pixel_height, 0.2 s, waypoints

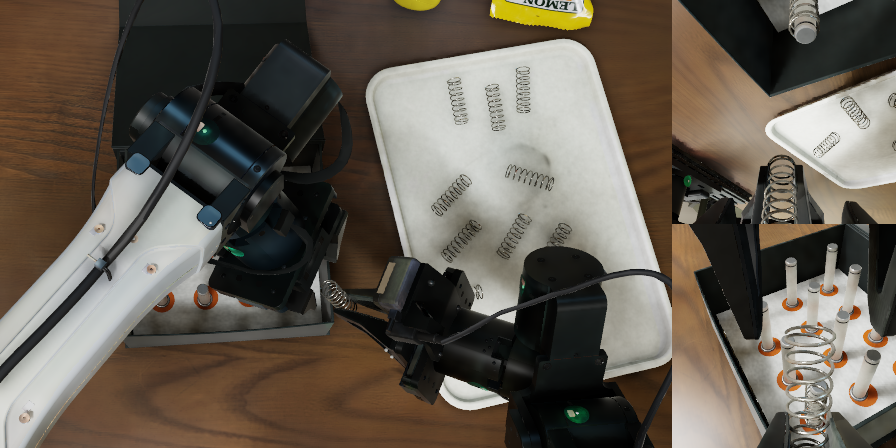R 91 735 112, -83 43 35, 39 2 92, 14. L 57 706 131, 43 88 -19, 39 0 92, 39. Camera 872, 10 96 24, 99 -11 0

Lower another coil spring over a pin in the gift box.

R352305139500500500486 L327291163497499499501
